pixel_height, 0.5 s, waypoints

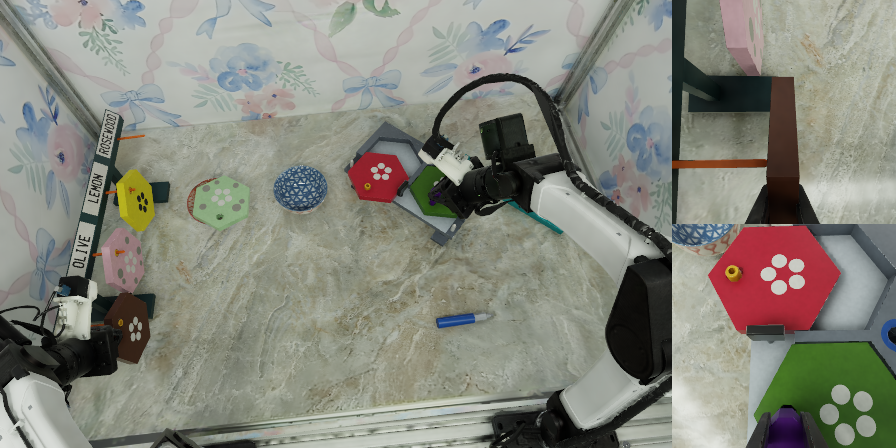R 179 718 444, -49 79 36, 62 3 78, 19. L -387 714 170, 4 85 52, 99 -9 6, 15. Camera 853, -2 88 47, 100 2 0

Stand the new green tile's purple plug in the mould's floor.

R437191135501500500481 L112337139500500500485
